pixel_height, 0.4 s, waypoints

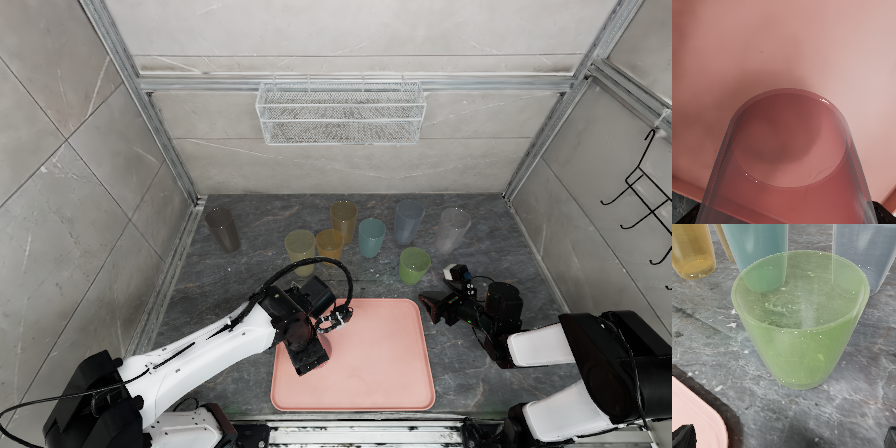R 267 734 380, -54 41 74, 83 8 56, 92. L -65 704 224, 11 99 9, 46 3 -89, 75. Camera 800, 0 77 64, 100 0 0

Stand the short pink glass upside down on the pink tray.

R437287067506502495500 L302354079490499513458
